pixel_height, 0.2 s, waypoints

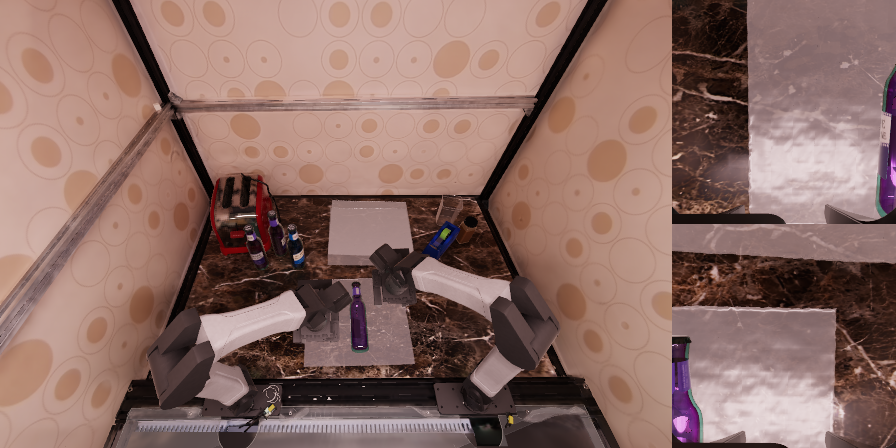R 171 827 367, 1 96 28, 100 -2 3, 69. L -50 817 258, 0 97 24, 100 -1 3, 70. Camera 876, 0 77 64, 100 0 0

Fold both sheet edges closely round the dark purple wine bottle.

R391309028495500500499 L319343038501499502501
